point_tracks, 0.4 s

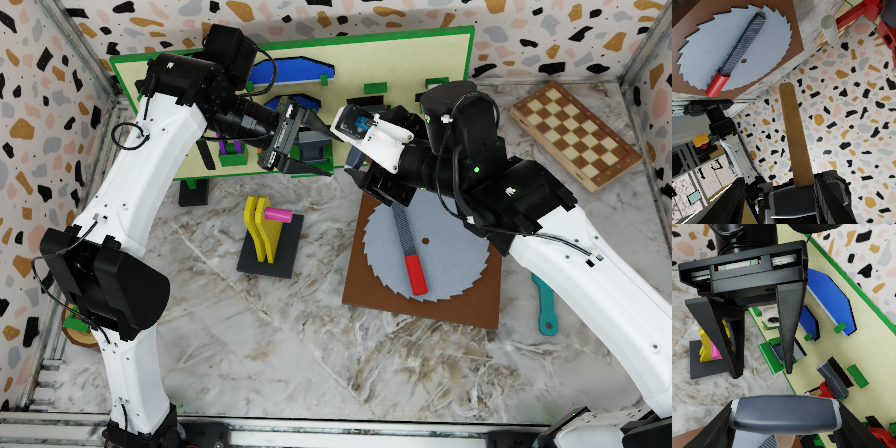R 38 -101 661, -62 -28 74, 44 -90 2, 68. L -10 -99 697, 89 32 32, 37 -92 -13, 48. Camera 860, -6 -44 -90
0: (431.5, 166.8, 0.572)
1: (349.8, 178.4, 0.660)
2: (378.3, 120.4, 0.662)
10: (249.2, 122.8, 0.658)
11: (337.9, 132.6, 0.692)
12: (320.3, 177.1, 0.701)

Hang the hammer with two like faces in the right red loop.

0: (495.2, 131.2, 0.576)
1: (425.1, 111.2, 0.668)
2: (452.1, 90.9, 0.669)
10: (279.5, 109.9, 0.653)
11: (365.5, 128.0, 0.689)
12: (341.1, 152.9, 0.732)
